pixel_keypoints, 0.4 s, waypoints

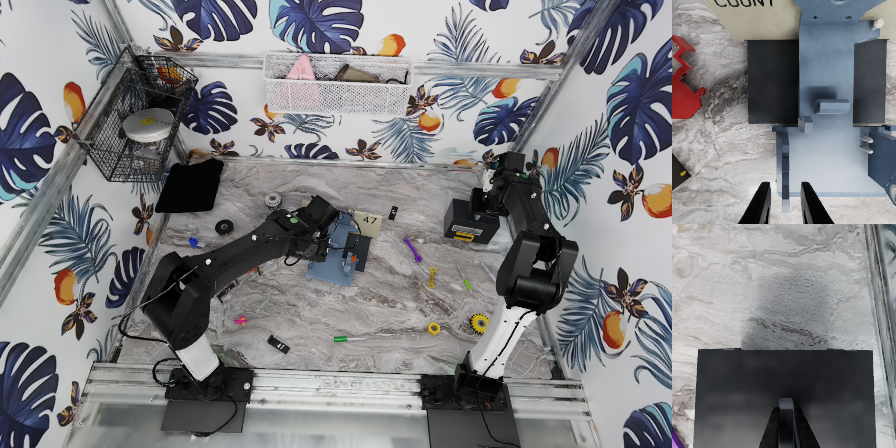R 418 -45 1018, 4 16 99, 98 18 -7, 10. L -65 69 924, 7 20 98, 98 19 -11, 20. Camera 936, 2 -56 -83

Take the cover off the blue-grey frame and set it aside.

R656450515638461514644463514 L469529499481541500469537499
